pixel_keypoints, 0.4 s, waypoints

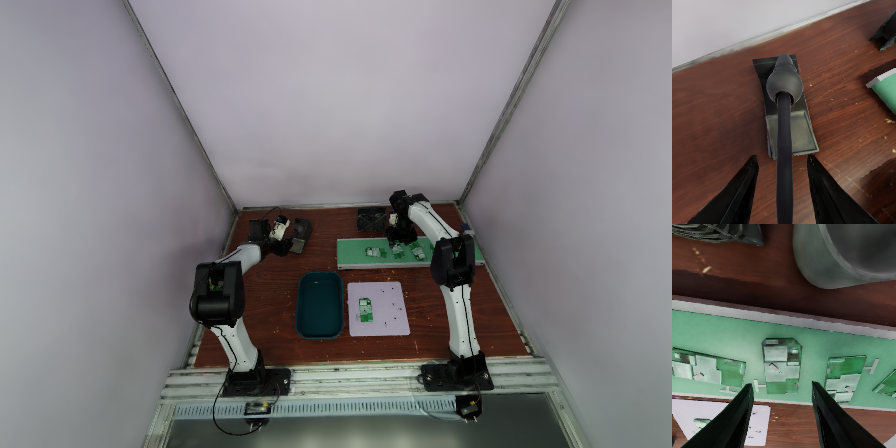R 258 83 996, 3 62 78, 99 -15 7, 55. L -210 76 1004, 31 -3 95, 91 32 -28, 48. Camera 898, -3 -64 -77

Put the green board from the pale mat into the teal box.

R567503500551532500572528500 L433533498458535497442524501
